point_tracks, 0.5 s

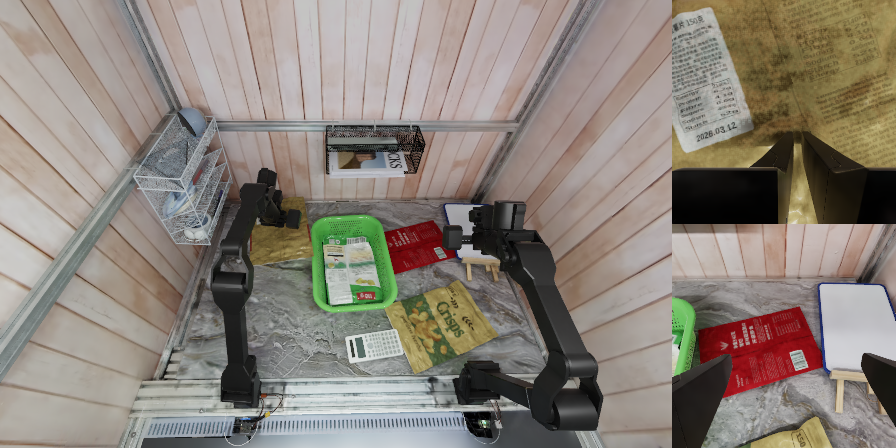R 370 22 768, 1 -18 98, 100 -1 -1, 86. L -206 1 963, 5 34 94, 99 12 -9, 4. Camera 896, 0 -64 -77
0: (491.1, 242.4, 0.650)
1: (448.6, 232.2, 0.769)
2: (486.4, 231.8, 0.768)
10: (268.0, 211.2, 0.850)
11: (280.9, 224.6, 0.962)
12: (274.3, 223.8, 0.964)

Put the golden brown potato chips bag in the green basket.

10: (298.0, 215.4, 0.841)
11: (307.1, 228.6, 0.952)
12: (301.6, 227.8, 0.955)
